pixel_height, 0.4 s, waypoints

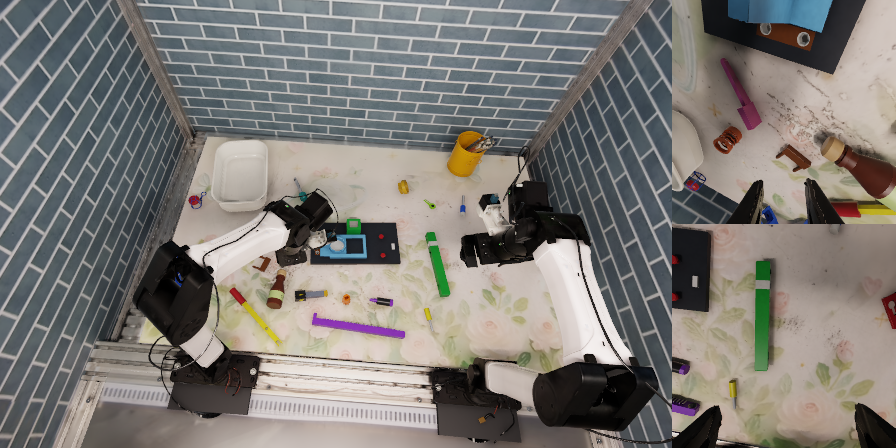R 355 717 350, -4 96 29, 99 0 14, 92. L -109 811 402, -20 94 28, 24 33 -91, 31. Camera 911, 2 86 51, 100 -2 0

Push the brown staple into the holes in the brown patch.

L277254087482531522512
